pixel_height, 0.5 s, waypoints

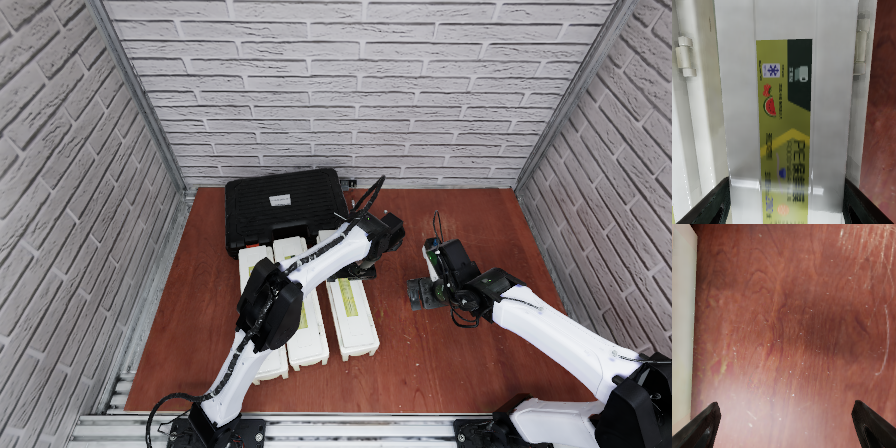R 233 751 402, -10 86 50, 98 0 20, 97. L 27 781 460, -26 94 23, 96 21 20, 71. Camera 885, 1 78 62, 100 -1 0

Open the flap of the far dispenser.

R430289134500500500501 L343274106500500509497
